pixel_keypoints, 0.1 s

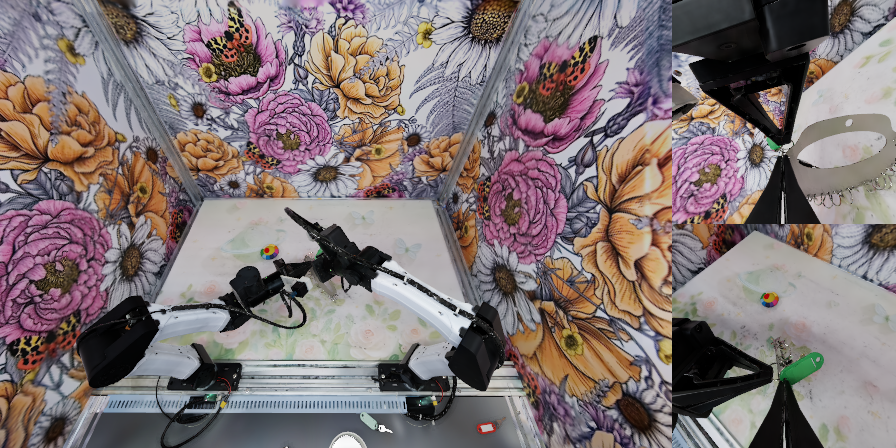R -47 111 763, -45 8 89, 79 -44 44, 2. L -81 121 773, 81 -42 40, 30 89 34, 2. Camera 875, 0 -65 -76

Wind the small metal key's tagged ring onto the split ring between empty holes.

R503560505483559508486555503 L437591500473563498472557502
